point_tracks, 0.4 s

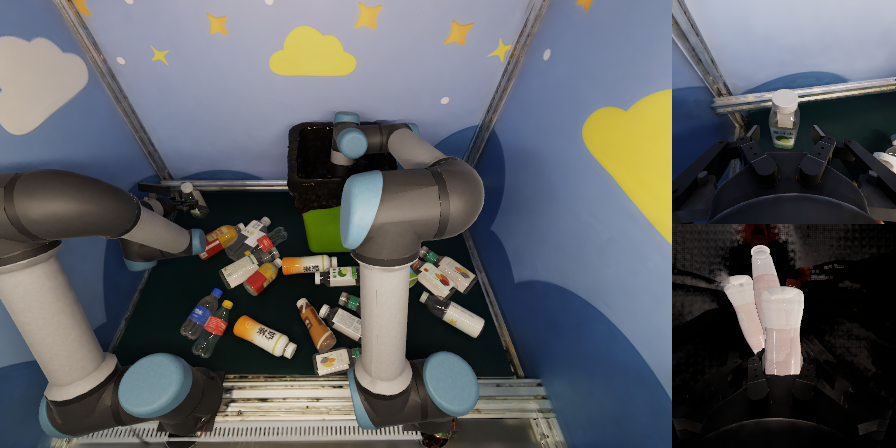R 6 -64 1002, -9 87 49, 66 42 -62, 48. L -550 -84 1056, 14 -25 96, 98 14 -11, 80. Camera 880, 1 -64 -77
0: (341.2, 172.3, 0.943)
1: (331.2, 201.7, 1.023)
2: (344.4, 209.3, 0.981)
10: (161.0, 207.4, 0.941)
11: (197.6, 202.7, 1.051)
12: (172.2, 199.2, 1.062)

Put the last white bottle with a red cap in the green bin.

0: (340.9, 172.4, 0.942)
1: (334.1, 203.7, 1.012)
2: (340.8, 207.6, 0.991)
10: (161.1, 207.5, 0.941)
11: (197.6, 202.8, 1.051)
12: (172.2, 199.2, 1.062)
